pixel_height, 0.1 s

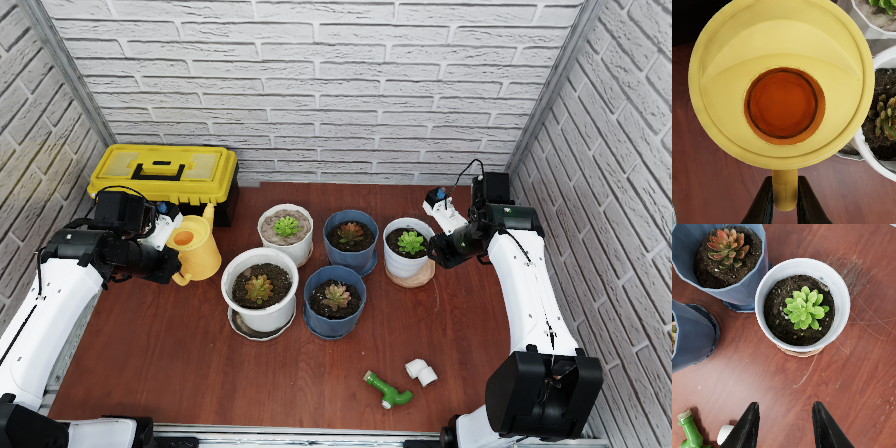R 226 677 462, -25 88 41, 87 2 49, 39. L -328 683 424, 14 89 44, 96 -1 -28, 15. Camera 896, 1 79 62, 100 -1 0

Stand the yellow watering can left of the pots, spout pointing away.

R439250220500500500501 L174269183504485501485
